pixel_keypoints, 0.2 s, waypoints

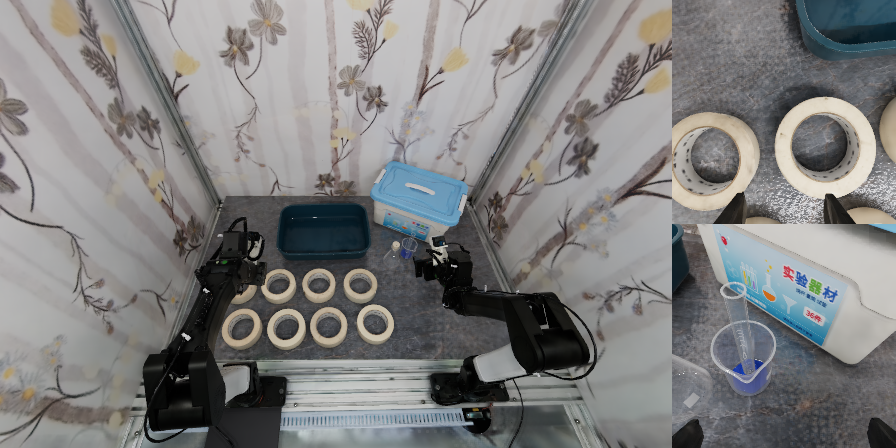R 322 113 951, -14 -38 91, 98 -19 6, 95. L -246 151 851, 4 18 98, 100 8 -5, 45. Camera 903, 0 -63 -77

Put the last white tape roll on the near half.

R609577500 L406569495433572495409568496
